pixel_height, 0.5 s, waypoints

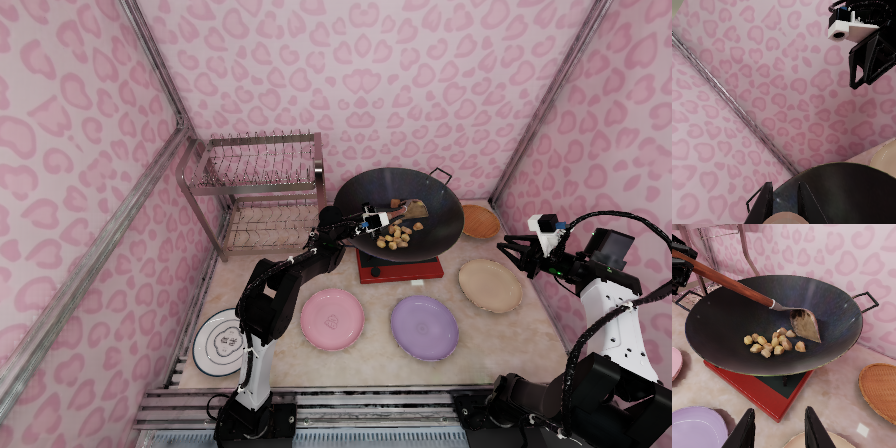R 413 580 430, -62 28 73, 77 2 64, 30. L 150 550 515, 96 -23 14, 26 64 -72, 18. Camera 871, -2 75 66, 100 3 0

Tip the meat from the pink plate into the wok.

R506243291499500500501 L403245273497499508482
